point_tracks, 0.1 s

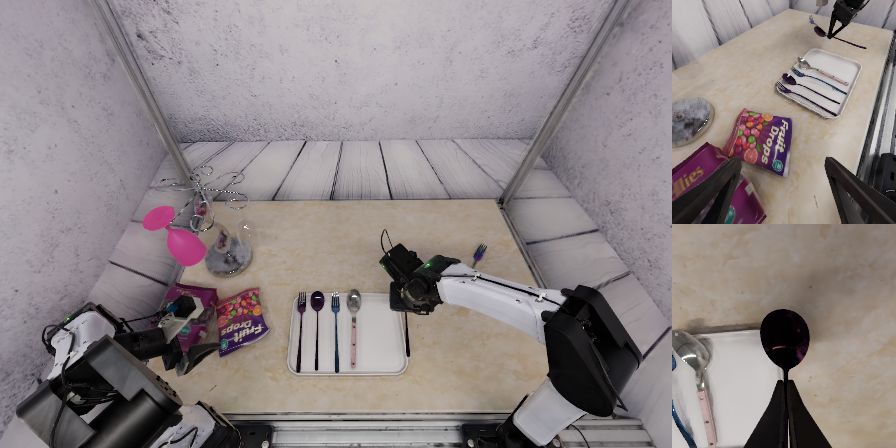R 185 208 779, 4 41 91, 100 5 -7, 4. L -289 237 658, 68 3 74, 57 61 -55, 84. Camera 800, -1 -66 -75
0: (414.8, 293.4, 0.670)
1: (401.1, 302.0, 0.780)
2: (410.5, 302.7, 0.778)
10: (145.2, 344.5, 0.570)
11: (215.0, 349.3, 0.630)
12: (199.7, 311.9, 0.687)

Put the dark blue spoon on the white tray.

0: (401.5, 297.3, 0.658)
1: (389.3, 305.4, 0.768)
2: (397.0, 305.6, 0.768)
10: (145.3, 344.6, 0.570)
11: (215.1, 349.6, 0.630)
12: (199.7, 311.9, 0.687)
